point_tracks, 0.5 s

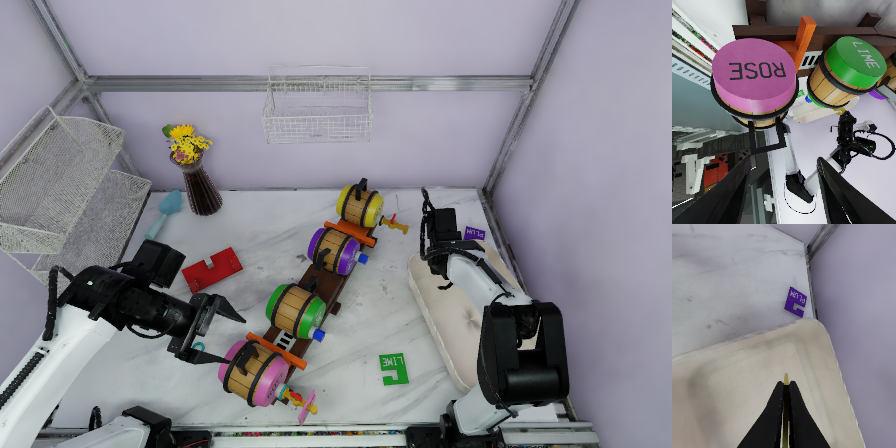R 302 84 912, 47 9 88, 87 -21 -44, 4. L -190 208 663, 71 49 50, 28 -86 43, 67. Camera 884, 0 -64 -77
0: (448.2, 257.4, 0.807)
1: (452.7, 258.5, 0.918)
2: (462.6, 256.9, 0.907)
10: (168.2, 315.0, 0.603)
11: (240.5, 315.6, 0.682)
12: (220.9, 363.6, 0.644)

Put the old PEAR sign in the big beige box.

0: (448.1, 257.4, 0.807)
1: (453.5, 258.5, 0.917)
2: (461.7, 257.1, 0.908)
10: (166.7, 317.6, 0.600)
11: (239.8, 320.0, 0.677)
12: (219.1, 368.6, 0.636)
